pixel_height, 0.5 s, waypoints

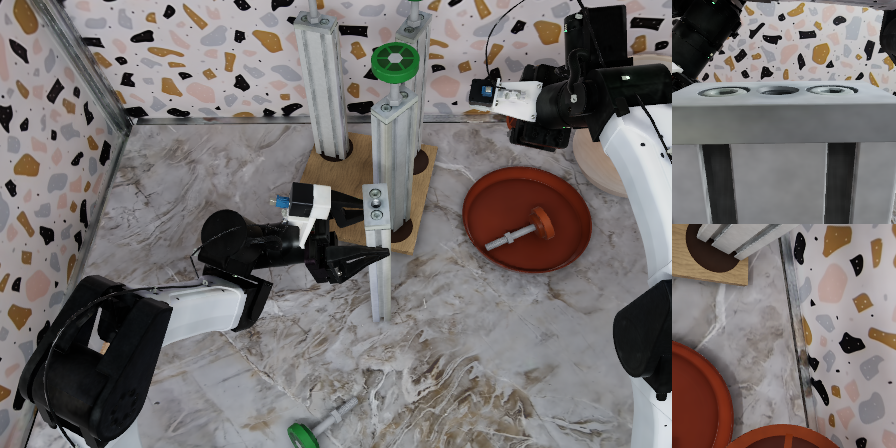R 223 624 556, -25 76 60, 21 -56 80, 58. L 4 606 353, 99 -16 2, 2 0 -100, 61. Camera 853, -7 85 52, 100 8 0

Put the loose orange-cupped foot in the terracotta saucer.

R513183063456514490460 L377231247500500500460
